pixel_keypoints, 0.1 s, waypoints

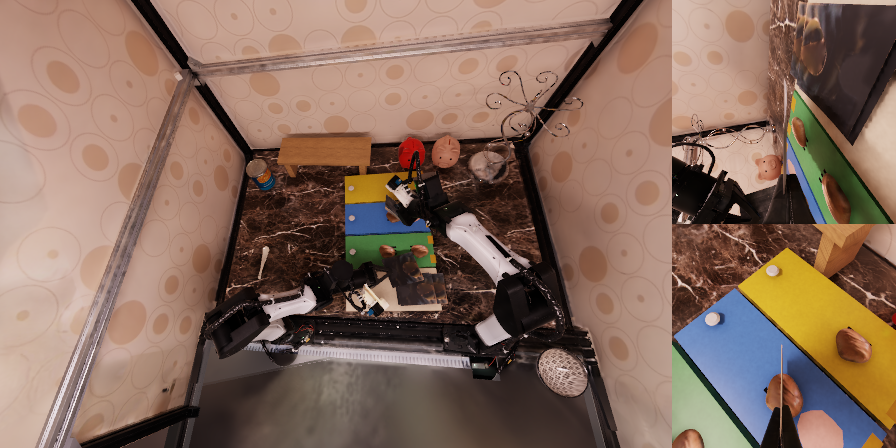R 203 -59 884, -37 -13 92, 71 -68 19, 2. L 160 149 835, 94 -15 29, -20 45 87, 2. Camera 962, -14 -38 -92

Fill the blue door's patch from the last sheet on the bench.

R584484522561484523564481521 L527595490563593477565591486
